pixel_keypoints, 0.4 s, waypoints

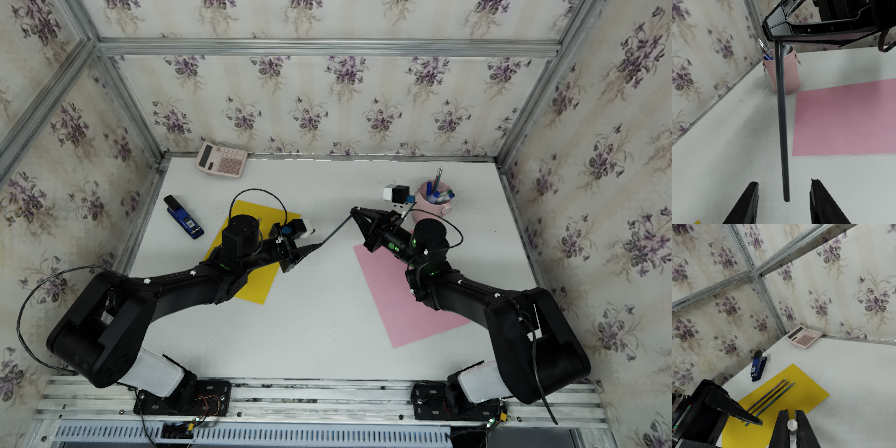R 48 -26 797, -75 -56 36, 60 -32 74, 4. L -55 36 836, 84 -22 49, 40 86 -30, 31. Camera 868, 1 -57 -82

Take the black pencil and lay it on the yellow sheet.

R564528500519485503523481497 L431542499482537498473506501
